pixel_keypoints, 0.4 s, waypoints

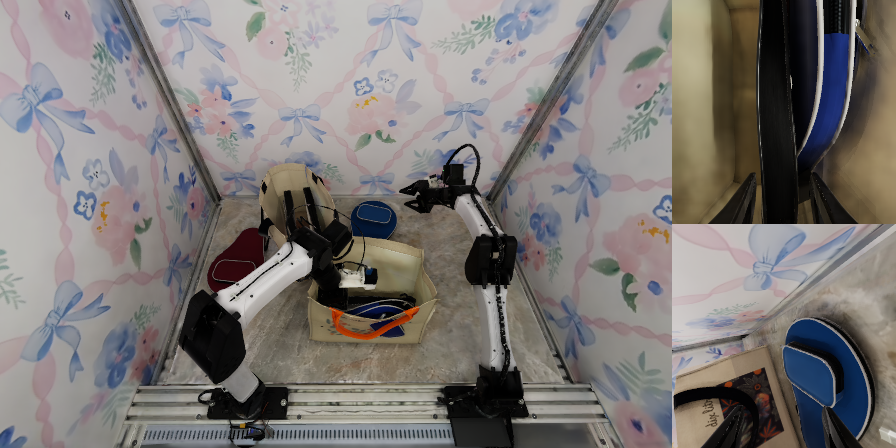R 255 -97 1066, -74 -3 67, 44 74 51, 56. L 20 199 772, 37 67 64, -3 70 -72, 40. Camera 900, 0 -63 -78

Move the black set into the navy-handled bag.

R601459501565447499572475504 L495576524518619528517597511
